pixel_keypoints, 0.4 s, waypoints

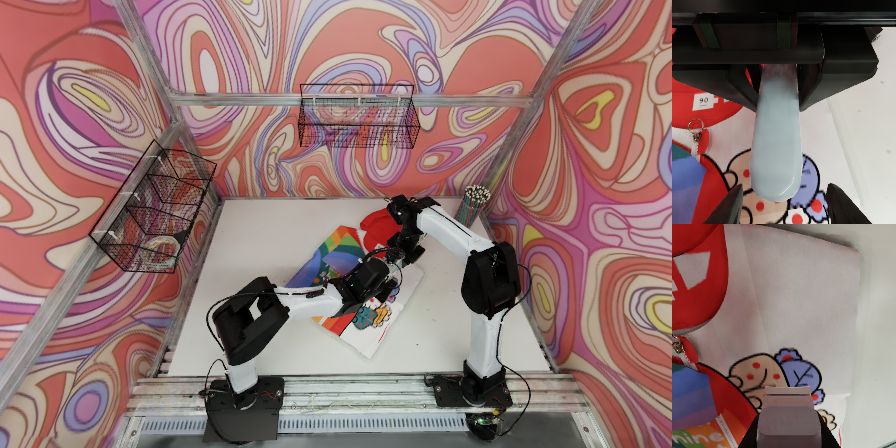R 208 125 895, -3 68 73, 71 54 -46, 26. L 158 161 851, 58 -10 81, 71 54 -44, 49. Camera 878, 0 -64 -77

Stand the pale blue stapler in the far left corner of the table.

R572522500559552498568562503 L536586522562579521547562516
